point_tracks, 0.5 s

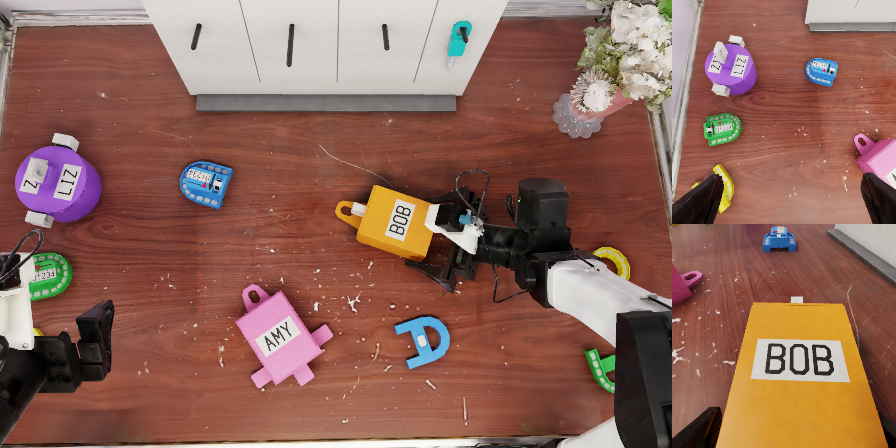R 133 15 845, -85 -14 50, 30 -92 25, 96. L -305 98 602, 0 -44 90, 100 0 0, 96. Camera 859, 1 -24 -97
0: (499.8, 246.6, 0.785)
1: (411.8, 268.9, 0.831)
2: (431.6, 199.9, 0.860)
10: (-2.3, 390.9, 0.494)
11: (111.2, 312.8, 0.602)
12: (5.8, 312.6, 0.602)

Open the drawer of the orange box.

0: (498.6, 245.6, 0.788)
1: (415.9, 250.6, 0.842)
2: (427.0, 213.9, 0.857)
10: (-2.3, 391.1, 0.494)
11: (111.2, 313.0, 0.602)
12: (5.9, 312.9, 0.602)
